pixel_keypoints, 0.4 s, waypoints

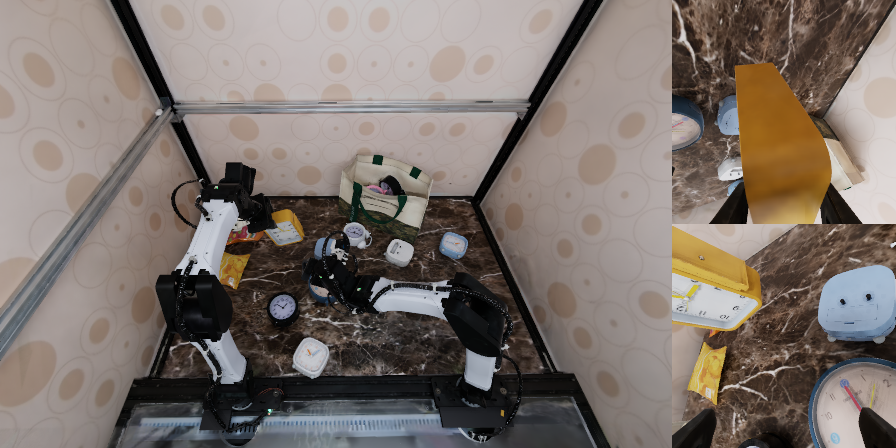R -55 133 860, -44 -22 87, 81 33 49, 93. L -195 -14 848, 30 19 93, -24 -93 27, 44. Camera 882, 1 -64 -77

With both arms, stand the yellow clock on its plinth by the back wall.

R508595469478604491515589473 L440456628445454608444462630
